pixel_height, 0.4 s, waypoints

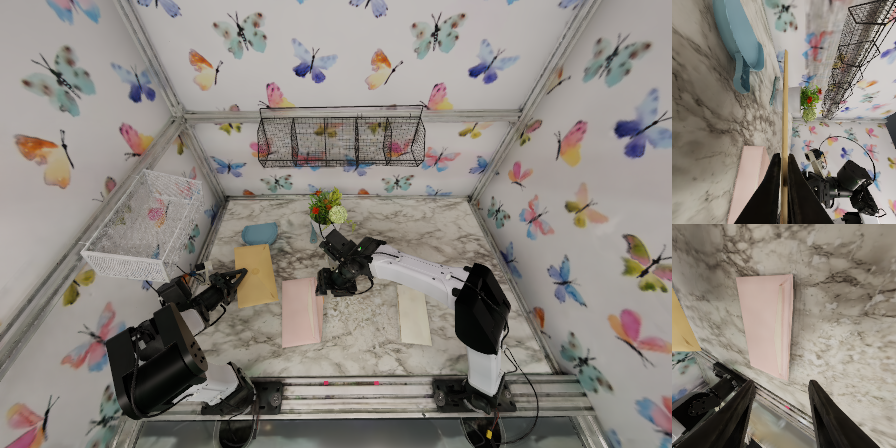R -26 692 300, -44 90 -5, 89 44 13, 54. L -293 680 356, 56 21 80, 21 -97 11, 5. Camera 796, 0 77 63, 100 0 0

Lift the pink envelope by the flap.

R330295095499499494501 L242274116500500500495
